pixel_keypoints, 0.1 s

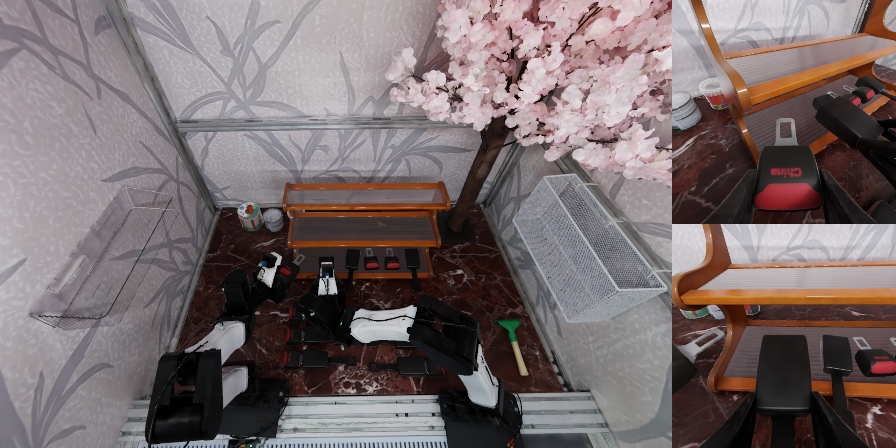R -28 168 887, -5 -53 84, 100 -3 4, 45. L -153 147 884, 56 -41 72, 82 41 -40, 49. Camera 905, -1 -63 -77

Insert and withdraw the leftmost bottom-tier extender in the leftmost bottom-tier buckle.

R493627505491582505497581501 L421605499452571509447565489
